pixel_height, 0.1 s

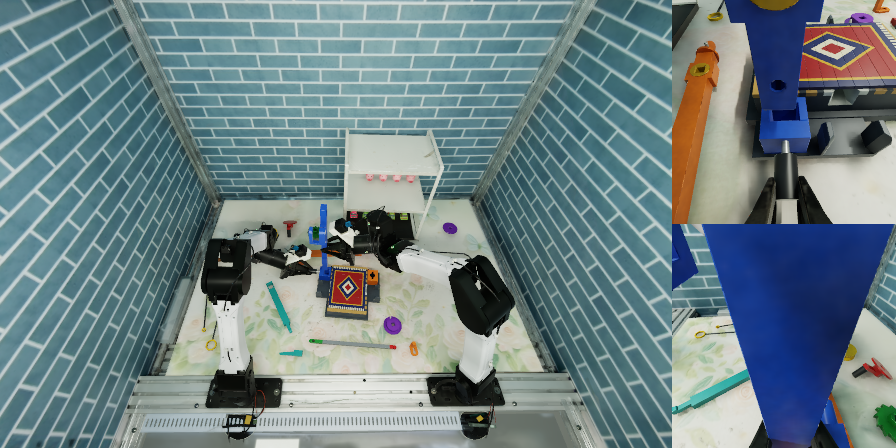R -30 702 481, -97 24 9, 9 -2 100, 22. L -92 855 486, 86 50 -8, -10 0 -100, 16. Camera 892, 0 78 63, 100 0 0

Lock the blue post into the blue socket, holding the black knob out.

R326250175498500498478 L308271035500499500484
